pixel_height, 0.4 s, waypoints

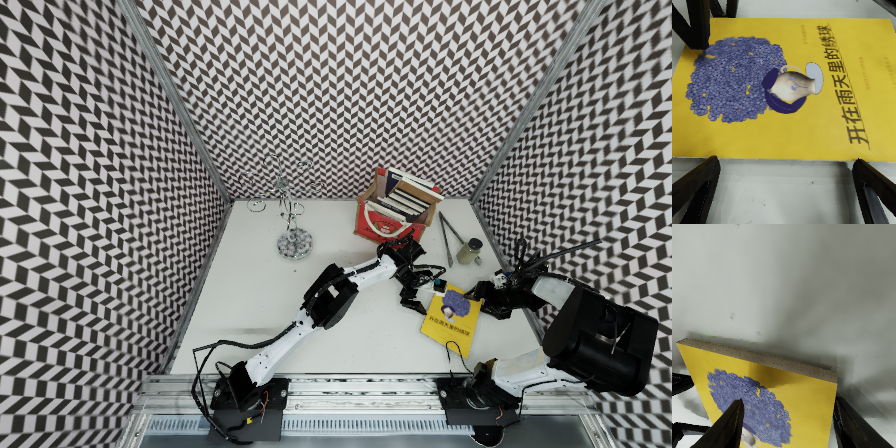R 450 771 286, -32 92 25, 75 40 -52, 59. L 300 780 297, 67 60 -43, -54 0 -84, 92. Camera 796, -1 78 63, 100 1 0

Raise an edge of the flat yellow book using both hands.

R472297054514496522501 L427301012500500502501
